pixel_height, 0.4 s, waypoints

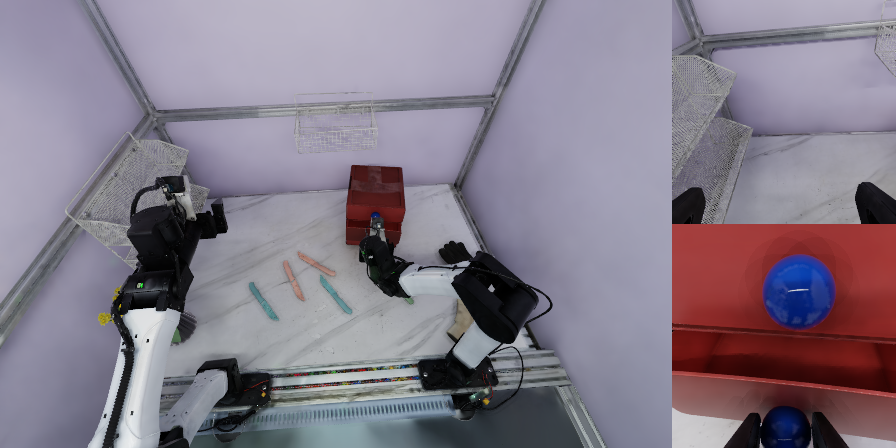R 109 720 521, 0 39 92, 100 1 0, 30. L -330 452 430, -15 21 97, 99 7 13, 90. Camera 847, -1 78 63, 100 2 0

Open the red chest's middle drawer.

R376258114495505496470 L198205395500500500500
